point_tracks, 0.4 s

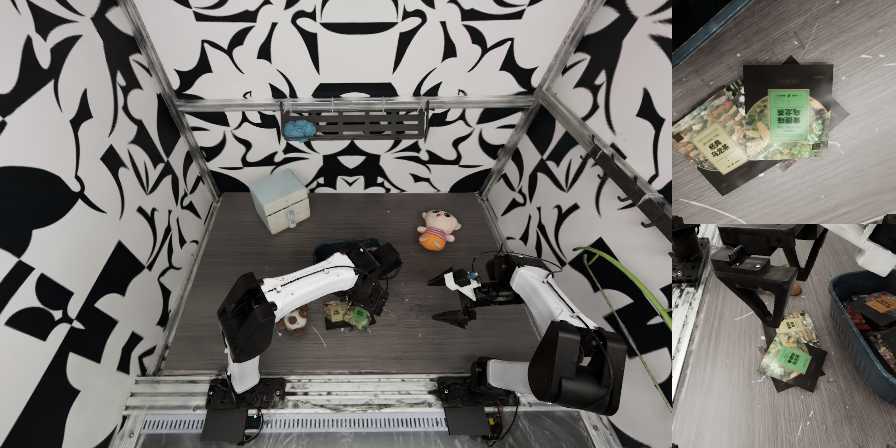R 256 196 738, -91 20 35, 7 -78 63, 86. L 66 214 793, 5 54 84, 89 36 -28, 86. Camera 883, 0 -63 -78
0: (485.4, 294.3, 0.696)
1: (437.8, 319.7, 0.705)
2: (431.8, 281.1, 0.772)
10: (360.5, 285.3, 0.692)
11: (377.2, 309.0, 0.778)
12: (342.4, 292.3, 0.808)

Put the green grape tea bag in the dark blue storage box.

0: (485.4, 294.3, 0.696)
1: (437.8, 320.0, 0.704)
2: (431.8, 280.9, 0.772)
10: (361.7, 292.8, 0.704)
11: (377.3, 314.5, 0.793)
12: (342.9, 297.1, 0.821)
